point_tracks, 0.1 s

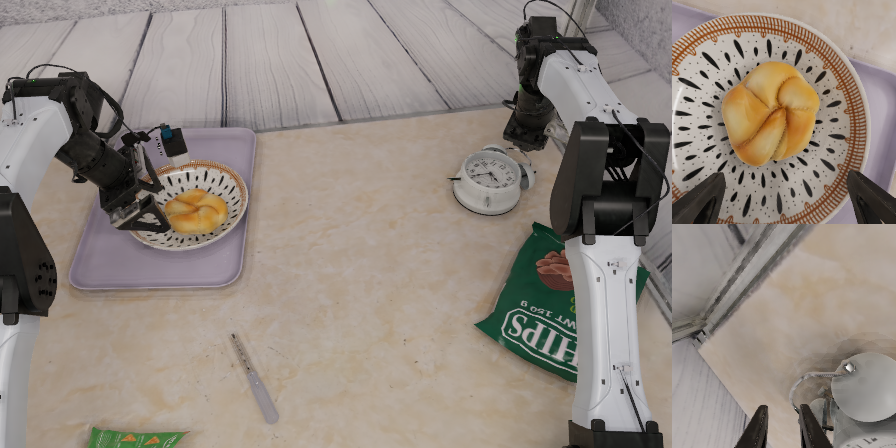R 338 -148 981, 22 32 92, -45 87 -19, 25. L -282 -30 880, 46 48 75, 33 69 -65, 88. Camera 718, 0 -66 -75
0: (536.1, 104.8, 0.870)
1: (533.3, 129.2, 0.985)
2: (523.4, 150.6, 0.976)
10: (98.1, 162.2, 0.790)
11: (161.9, 228.7, 0.845)
12: (153.2, 183.1, 0.915)

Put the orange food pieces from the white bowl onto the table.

0: (534.7, 111.1, 0.880)
1: (531.8, 135.2, 0.995)
2: (522.3, 156.2, 0.986)
10: (104.7, 160.9, 0.799)
11: (170.1, 224.3, 0.855)
12: (160.0, 178.7, 0.923)
